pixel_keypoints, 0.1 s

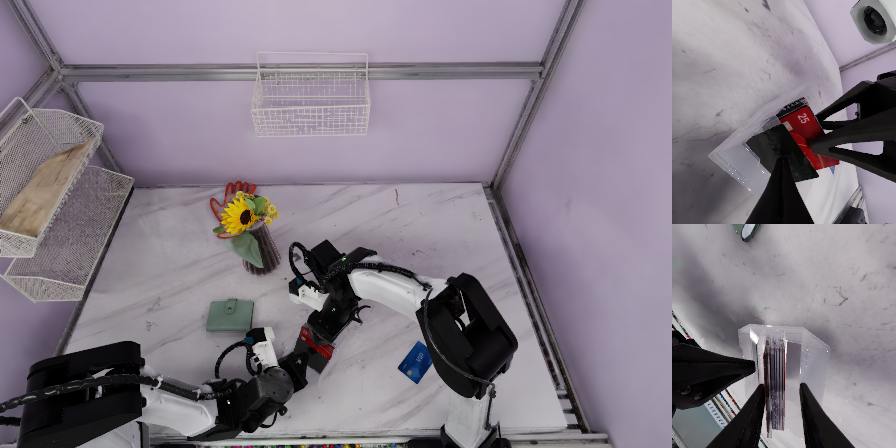R -30 242 853, -33 71 63, 56 -39 73, 32. L -71 290 842, 45 -24 86, 68 -54 -50, 0. Camera 882, 0 -63 -78

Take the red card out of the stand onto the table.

R503613483477668490488651482 L433753503469701505462706504
